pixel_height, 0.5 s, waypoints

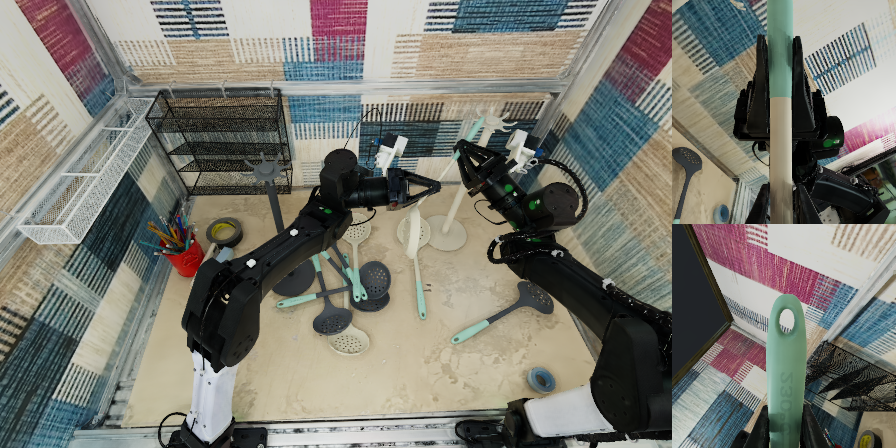R 244 383 496, -60 -36 71, 8 86 51, 18. L 181 424 432, 99 -11 1, -9 -85 -52, 17. Camera 795, -1 78 63, 100 1 0

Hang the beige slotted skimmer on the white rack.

R465152411500500500482 L428187374500500500519
